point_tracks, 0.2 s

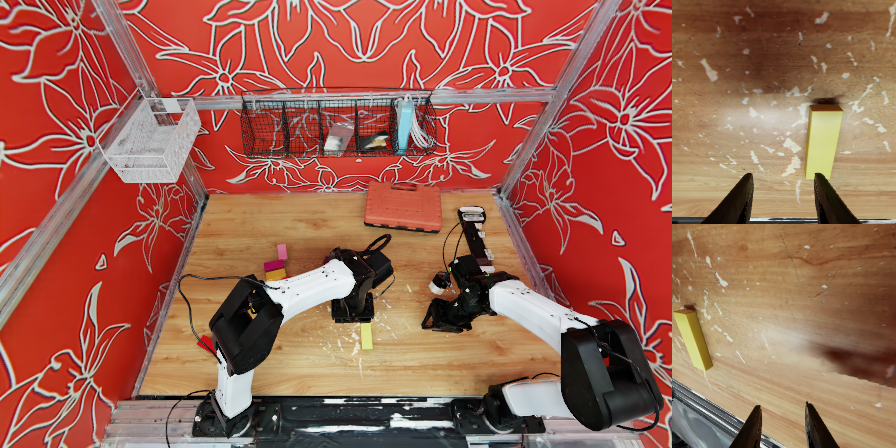R 250 271 823, -44 58 68, 90 29 34, 33. L 42 252 821, 2 64 76, 100 -3 -1, 42. Camera 869, -2 -63 -78
0: (462.9, 308.3, 0.741)
1: (422.4, 324.3, 0.814)
2: (438.2, 327.8, 0.832)
10: (352.7, 298.6, 0.730)
11: (363.5, 319.1, 0.821)
12: (340.3, 319.7, 0.822)

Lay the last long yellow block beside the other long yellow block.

0: (462.9, 308.2, 0.741)
1: (422.4, 324.3, 0.814)
2: (438.0, 327.8, 0.832)
10: (333.4, 291.2, 0.731)
11: (348.5, 313.2, 0.821)
12: (321.8, 311.9, 0.825)
